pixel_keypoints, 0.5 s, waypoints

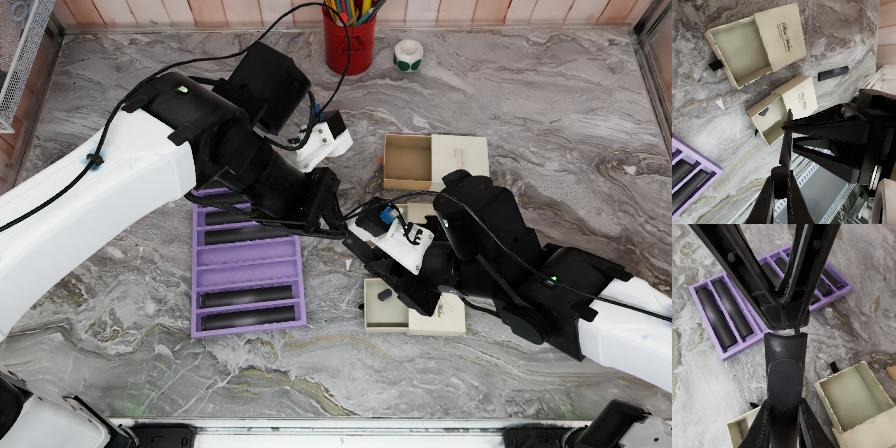R 54 48 605, -66 0 75, 43 -82 37, 20. L 0 6 568, 60 44 66, 72 5 -69, 10. Camera 693, -1 -40 -92

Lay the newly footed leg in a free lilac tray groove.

R620566500538565506544546494 L438444517511518521499516508
